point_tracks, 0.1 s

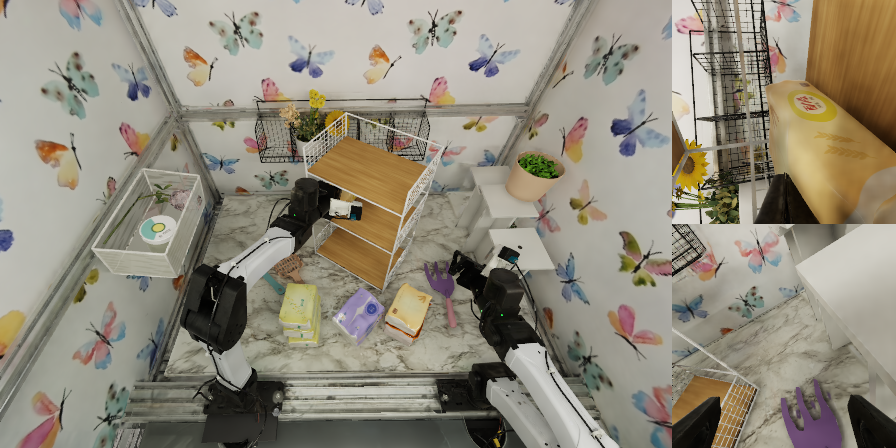R 379 106 791, 11 -53 84, 88 44 17, 89. L 7 -104 844, 50 -50 71, -11 77 62, 0. Camera 878, -1 -63 -77
0: (486.0, 293.4, 0.690)
1: (455.5, 253.5, 0.781)
2: (486.9, 269.8, 0.800)
10: (316.1, 207.6, 0.759)
11: (337.9, 191.9, 0.850)
12: (338.6, 186.2, 0.838)

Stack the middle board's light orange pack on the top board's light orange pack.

0: (486.0, 293.3, 0.690)
1: (455.5, 253.5, 0.781)
2: (486.9, 269.8, 0.799)
10: (316.8, 213.4, 0.772)
11: (337.3, 201.9, 0.871)
12: (338.4, 196.1, 0.861)
